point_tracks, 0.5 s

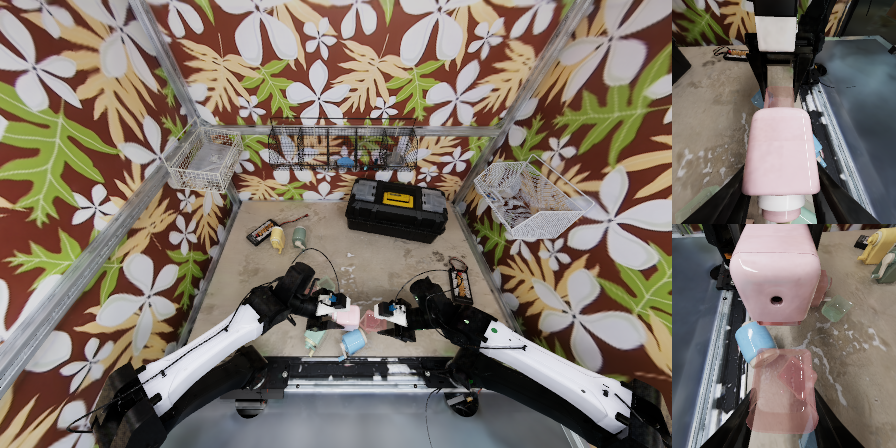R 136 297 632, -74 37 56, 9 -77 63, 53. L 13 266 606, 82 42 39, -9 77 -64, 54. Camera 795, 0 -63 -78
0: (419.7, 318.1, 0.565)
1: (381.7, 336.1, 0.609)
2: (380.7, 310.2, 0.655)
10: (304.0, 305.0, 0.559)
11: (339.6, 330.1, 0.582)
12: (341.5, 303.3, 0.629)

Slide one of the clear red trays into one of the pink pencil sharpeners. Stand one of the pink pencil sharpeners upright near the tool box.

0: (412.2, 316.1, 0.564)
1: (374.9, 329.0, 0.616)
2: (374.1, 317.7, 0.637)
10: (304.0, 304.9, 0.559)
11: (340.1, 322.2, 0.595)
12: (341.0, 310.3, 0.616)
